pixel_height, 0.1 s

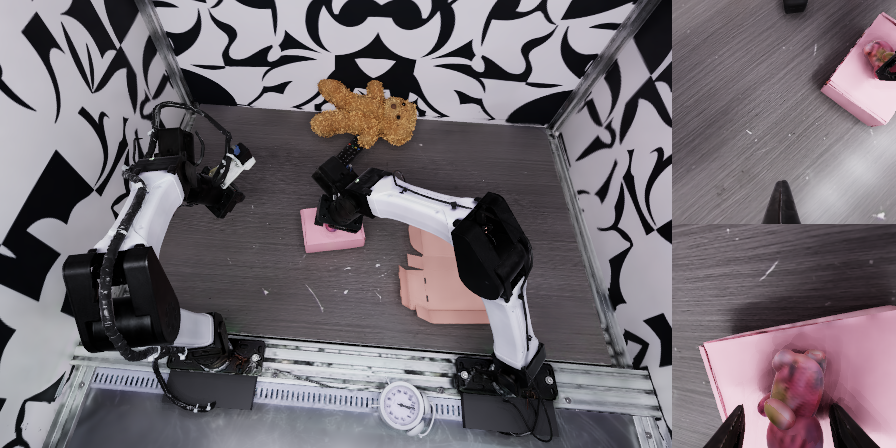R -5 778 446, -26 93 27, 95 29 -7, 57. L -213 692 457, 41 83 39, 71 -2 -70, 0. Camera 840, 1 87 49, 100 -1 0

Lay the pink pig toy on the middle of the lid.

R336220080499501498509 L240198148500500500500
